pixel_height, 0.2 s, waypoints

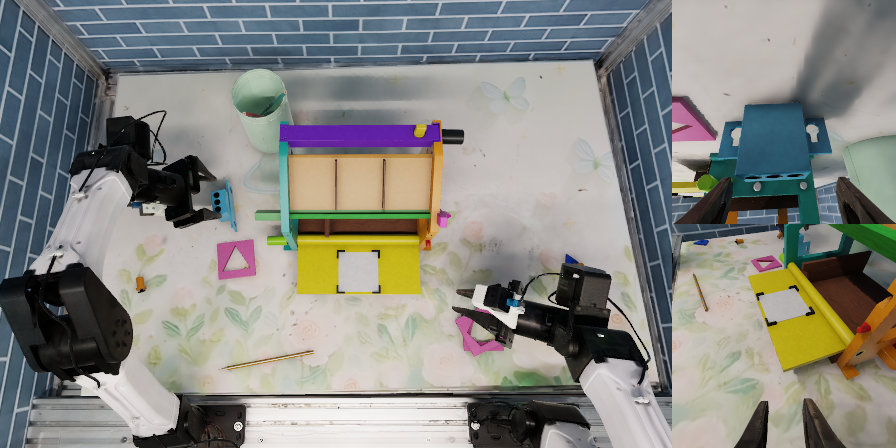R 205 755 60, -83 47 29, 33 0 94, 24. L -262 794 269, 49 86 13, -17 -5 98, 75. Camera 868, -2 97 26, 100 2 0

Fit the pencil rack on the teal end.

R463302113499500500500 L217203052495500499501
